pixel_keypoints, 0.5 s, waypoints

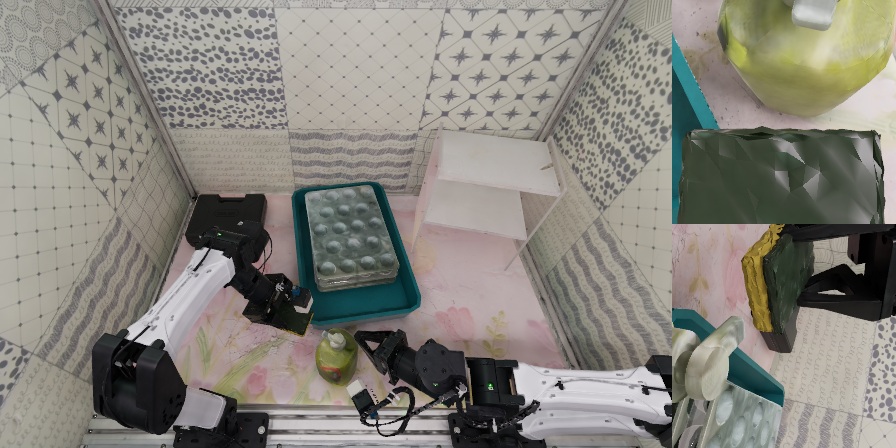R 51 226 662, -76 -25 61, -25 -75 -62, 2. L -107 204 740, 52 67 53, -33 73 -60, 51. Camera 884, 0 -64 -77

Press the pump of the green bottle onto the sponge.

R579715500526673498524666503 L417591499446658497459619493
